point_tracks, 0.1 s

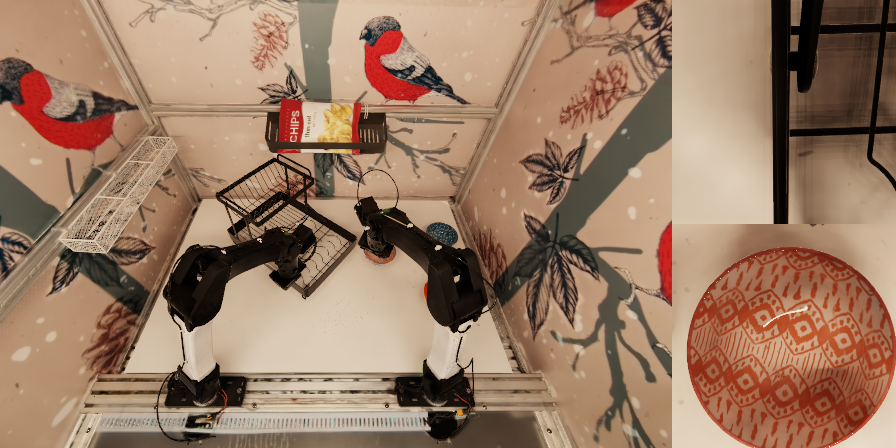R 136 84 915, 13 34 93, 89 37 -26, 40. L -155 192 908, -10 58 81, 62 -60 50, 3. Camera 861, 1 -65 -76
0: (377.3, 238.6, 0.803)
1: (368.4, 245.5, 0.922)
2: (385.2, 252.7, 0.907)
10: (287.7, 265.4, 0.811)
11: (291.7, 279.5, 0.913)
12: (286.8, 284.4, 0.902)

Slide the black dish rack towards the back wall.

0: (377.2, 239.9, 0.801)
1: (369.0, 248.2, 0.920)
2: (385.8, 255.1, 0.903)
10: (284.9, 265.7, 0.810)
11: (287.0, 279.7, 0.913)
12: (283.0, 284.1, 0.902)
